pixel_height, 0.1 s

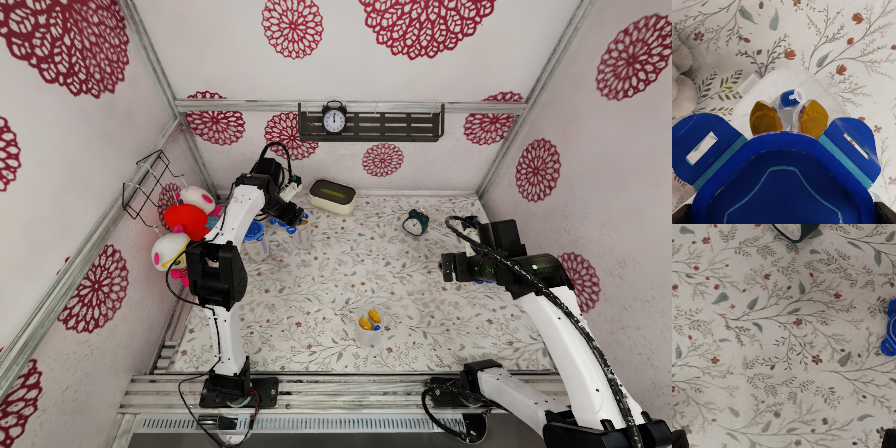R 321 616 379, -5 82 57, 100 0 8, 92. L -155 689 607, 22 90 37, 85 1 -52, 85. Camera 879, 0 77 64, 100 0 0

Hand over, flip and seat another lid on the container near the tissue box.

R460264263500500500501 L295213180498501500493
